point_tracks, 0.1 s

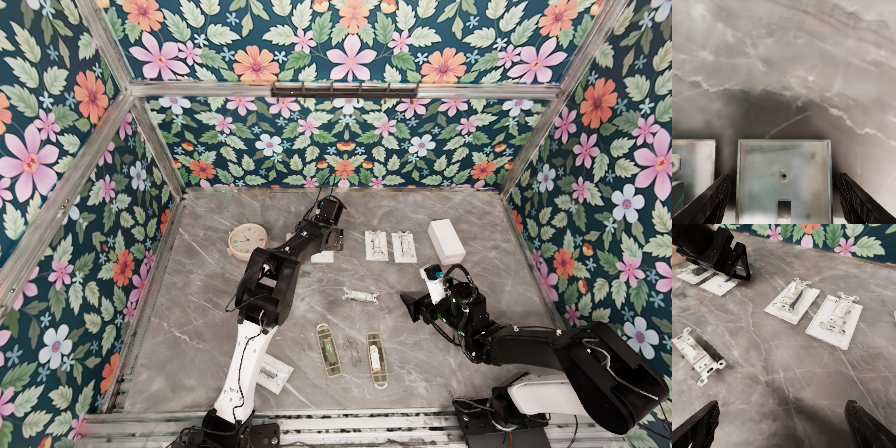R 220 176 937, -46 -30 84, 86 -39 33, 91. L -42 53 1107, -2 10 99, 100 1 2, 78. Camera 923, 2 -61 -79
0: (450.9, 312.9, 0.837)
1: (401.6, 299.4, 0.919)
2: (434.1, 280.6, 0.956)
10: (322.0, 238.3, 0.988)
11: (338.3, 240.9, 1.108)
12: (307.2, 240.5, 1.106)

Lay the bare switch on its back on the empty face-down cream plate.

10: (321.9, 235.7, 0.979)
11: (338.6, 238.4, 1.099)
12: (307.0, 238.1, 1.097)
